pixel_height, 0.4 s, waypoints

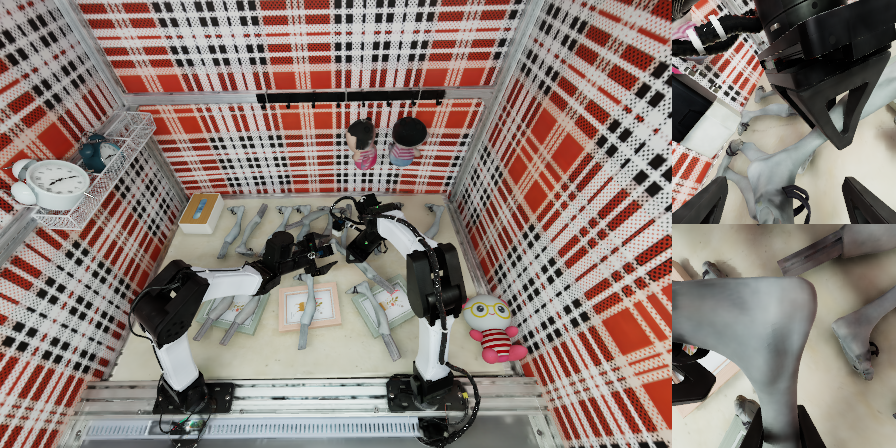R 37 773 499, -42 91 4, 54 22 81, 22. L -32 737 508, 79 33 52, 29 56 -78, 79. Camera 876, -1 77 64, 100 2 0

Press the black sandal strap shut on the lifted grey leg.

R351258104500500500481 L328250136499497502459
